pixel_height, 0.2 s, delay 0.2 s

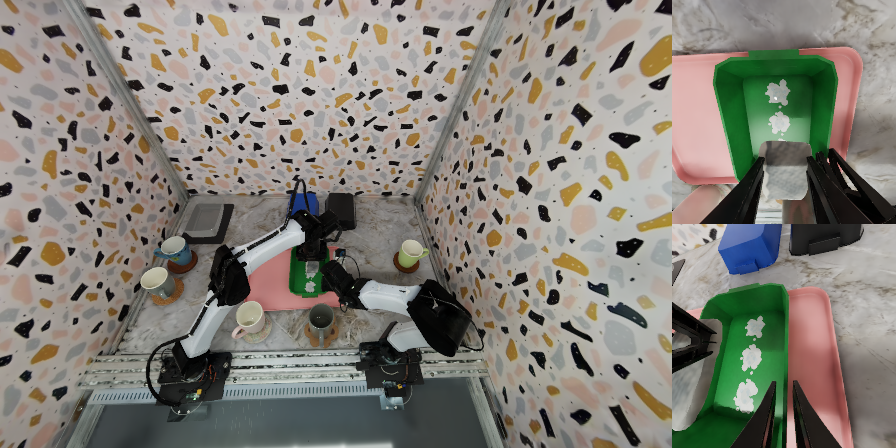R 23 831 446, -26 69 67, 96 27 9, 18. L -45 775 482, 0 99 16, 100 -1 4, 40. Camera 891, 4 76 64, 100 -5 0

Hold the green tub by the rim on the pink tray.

R332279056500502500501 L311258116499498502493
